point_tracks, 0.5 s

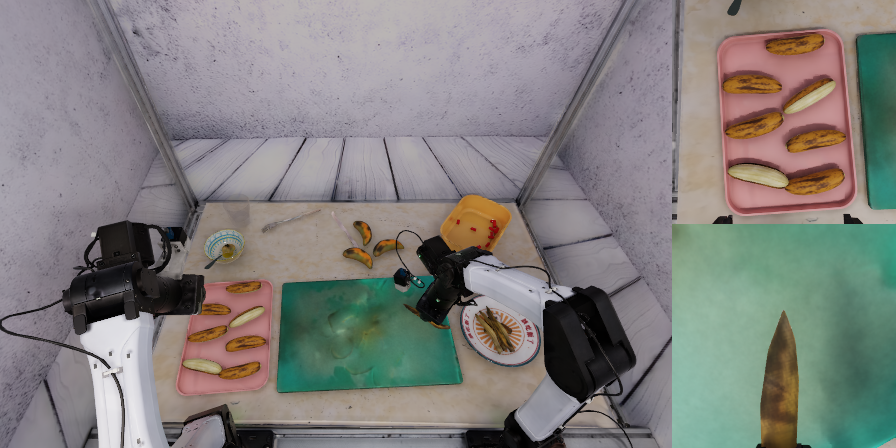R 226 228 880, -13 61 78, 61 -57 55, 9. L -280 134 664, 1 20 98, 100 -1 -1, 45. Camera 888, -1 -66 -75
0: (444.0, 292.8, 0.786)
1: (423.6, 318.9, 0.872)
2: (429.0, 310.7, 0.888)
10: (155.7, 294.2, 0.546)
11: (205.1, 294.6, 0.664)
12: (171.0, 294.9, 0.664)

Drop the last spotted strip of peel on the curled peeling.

0: (517.6, 300.8, 0.760)
1: (487.1, 316.5, 0.862)
2: (495.8, 312.8, 0.868)
10: (155.8, 294.2, 0.546)
11: (205.3, 294.7, 0.664)
12: (171.0, 295.0, 0.664)
